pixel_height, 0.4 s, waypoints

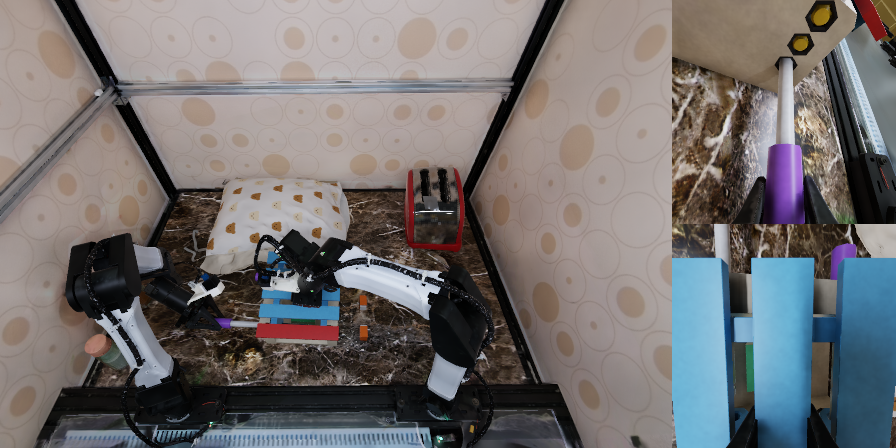R -87 718 375, -32 93 20, 4 -20 98, 32. L -312 810 337, 80 51 -31, -3 -49 -87, 25. Camera 866, 0 76 64, 100 0 0

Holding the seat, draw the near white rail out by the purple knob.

R301293149500500500496 L216323056497501500495
